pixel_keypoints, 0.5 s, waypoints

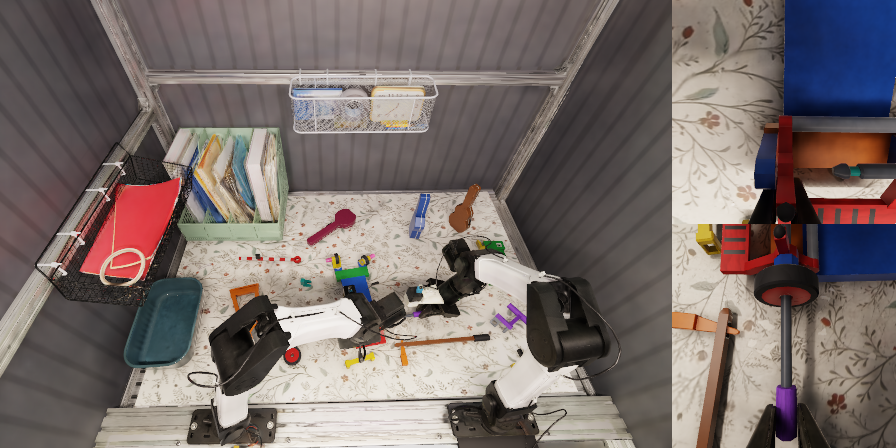R 239 244 888, -52 63 57, -18 -74 65, 13. L 51 296 858, -5 40 91, 98 -14 11, 8. Camera 894, 0 -63 -78

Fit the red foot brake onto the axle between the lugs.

R612599492582635502579626492 L524657500523663499515666501
